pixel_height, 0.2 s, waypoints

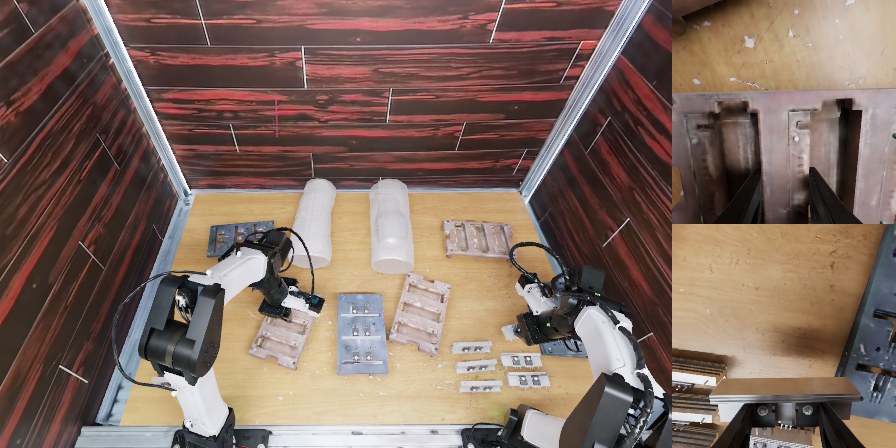R 441 806 334, -5 96 27, 98 0 19, 44. L -121 847 396, 24 97 -8, -31 0 -95, 28. Camera 890, 0 78 63, 100 1 0

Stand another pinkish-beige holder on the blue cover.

R522324091500455501456 L287310088492495502472
